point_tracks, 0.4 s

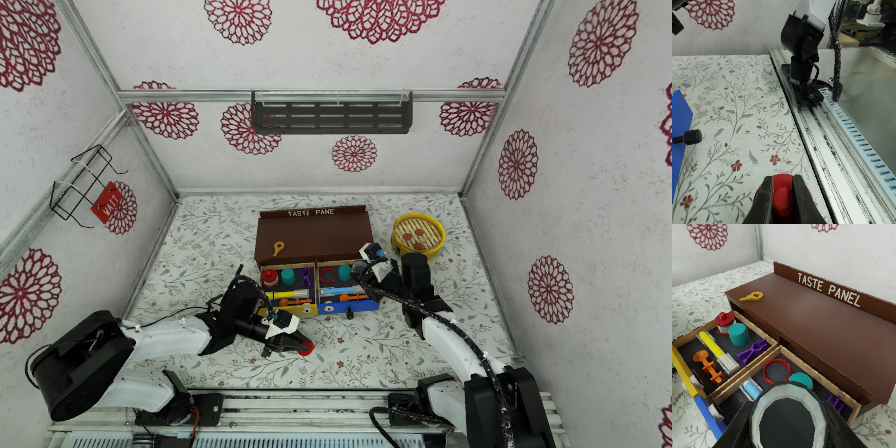R 66 122 835, -69 -24 69, 67 -57 47, 44. L -79 293 762, 93 37 9, -22 72 -66, 14. Camera 894, -1 -64 -77
0: (397.7, 286.6, 0.752)
1: (353.1, 277.6, 0.820)
2: (368.2, 262.2, 0.850)
10: (257.1, 327.6, 0.751)
11: (301.7, 351.1, 0.751)
12: (305.7, 337.7, 0.773)

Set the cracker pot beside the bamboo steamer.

0: (406.4, 274.4, 0.770)
1: (365.3, 260.7, 0.845)
2: (378.3, 249.8, 0.866)
10: (260.1, 334.3, 0.778)
11: (303.8, 355.0, 0.777)
12: (306.4, 347.1, 0.790)
